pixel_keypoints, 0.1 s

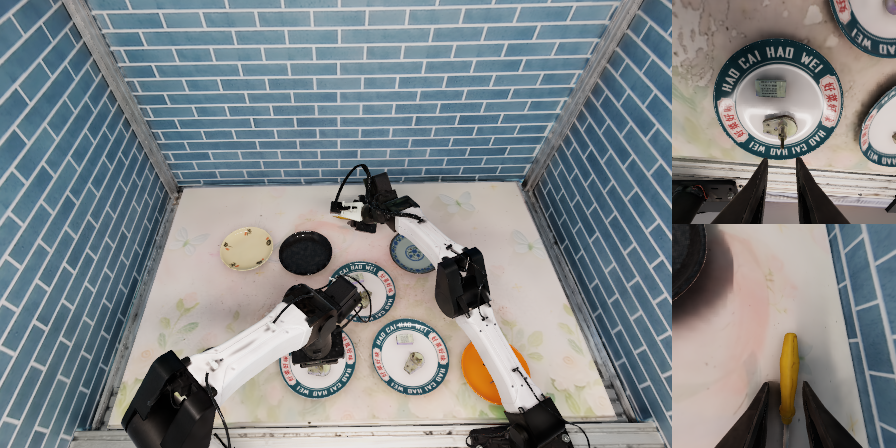R 48 -21 1128, -49 8 87, 11 -98 15, 32. L -36 288 801, 2 60 80, 99 -11 6, 28. Camera 899, -1 -62 -79

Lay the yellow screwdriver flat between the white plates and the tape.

R538484506515500506517480505 L480670500496697500471701500
